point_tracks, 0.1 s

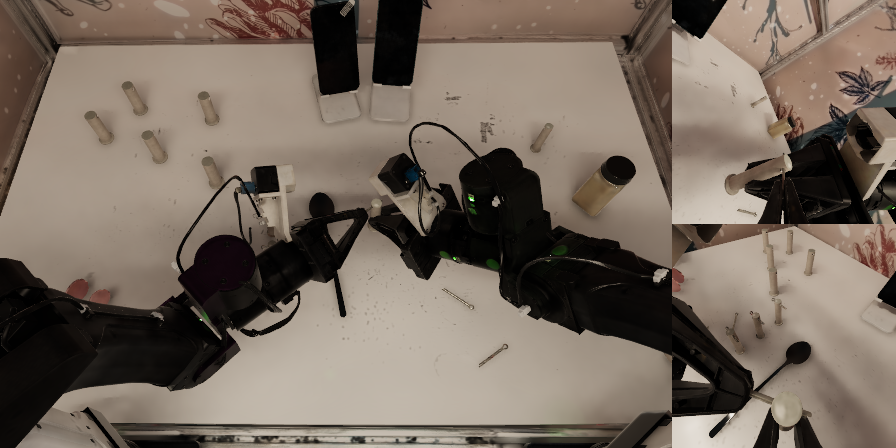R 59 -6 631, -71 -18 68, 54 -76 37, 13. L 26 -7 596, 79 -53 31, 35 -4 -94, 2. Camera 700, -1 -44 -90
0: (462.6, 237.8, 0.549)
1: (374.5, 229.1, 0.625)
2: (387.3, 210.2, 0.637)
10: (276.5, 273.2, 0.559)
11: (360.2, 217.7, 0.586)
12: (353.3, 218.6, 0.606)

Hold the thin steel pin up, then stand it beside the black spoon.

0: (461.9, 236.8, 0.549)
1: (375.7, 224.1, 0.626)
2: (383.4, 212.4, 0.633)
10: (275.6, 273.3, 0.567)
11: (359.4, 217.6, 0.587)
12: (354.0, 217.8, 0.606)
